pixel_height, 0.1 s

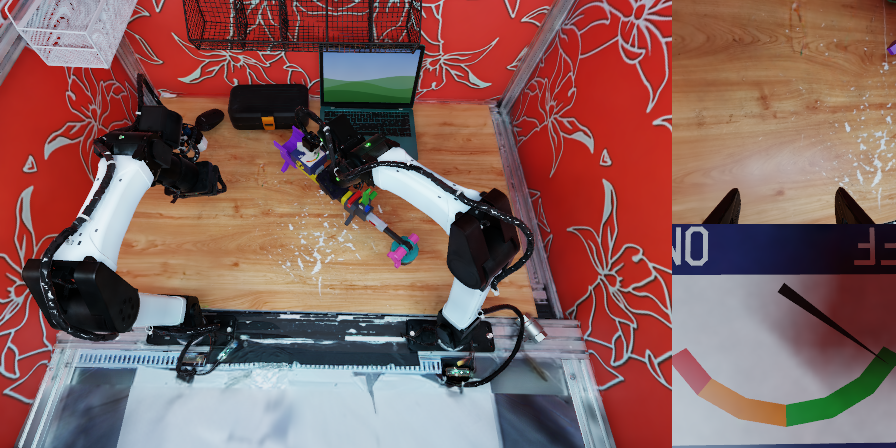R -12 722 484, -34 87 35, 69 -2 73, 33. L -282 688 443, 23 93 29, 97 -23 -4, 60. Camera 869, 1 89 46, 100 -1 0

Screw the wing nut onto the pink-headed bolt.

R321196126495469497488 L210188182502499502501
